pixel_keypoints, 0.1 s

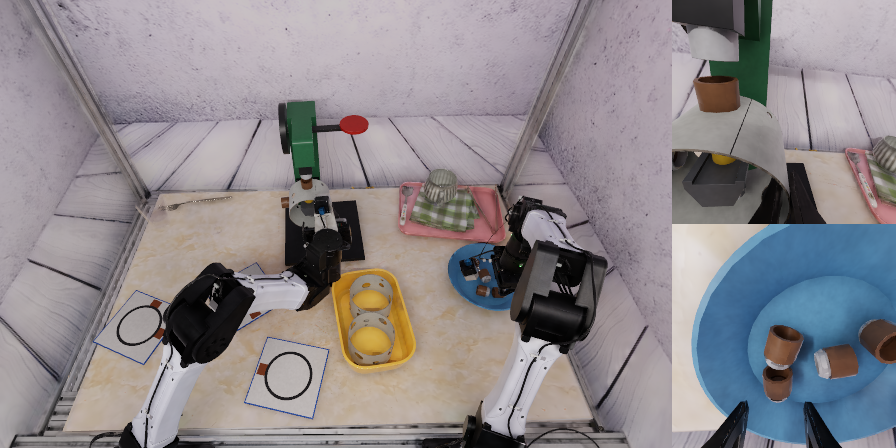R 406 146 939, 4 65 76, 3 -76 65, 39. L -15 -36 937, 2 -77 64, 99 -7 -11, 4. Camera 875, -2 -65 -76

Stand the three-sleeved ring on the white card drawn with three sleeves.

R680546500667607497662572503 L492530476496467473489468473
